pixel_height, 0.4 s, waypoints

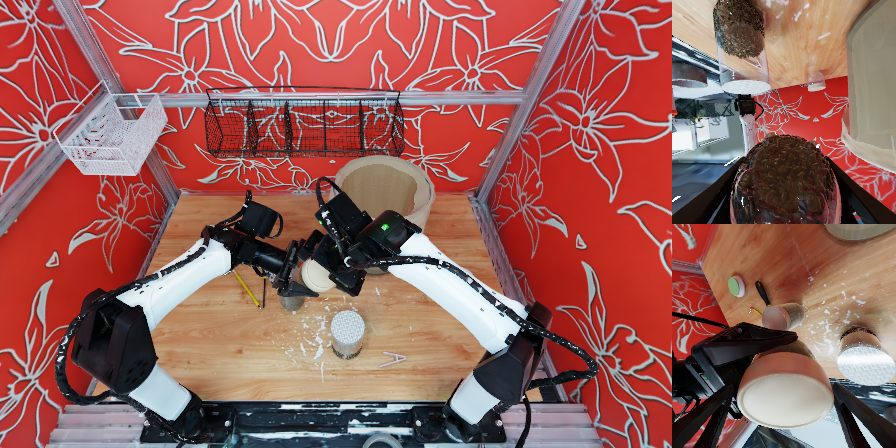R -35 599 373, -46 85 25, 77 53 -36, 97. L -46 638 380, 88 44 -16, 24 -13 96, 79. Camera 865, 0 76 65, 100 1 0

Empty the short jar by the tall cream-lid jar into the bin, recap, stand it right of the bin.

R322271265500500499461 L318278227500500500479
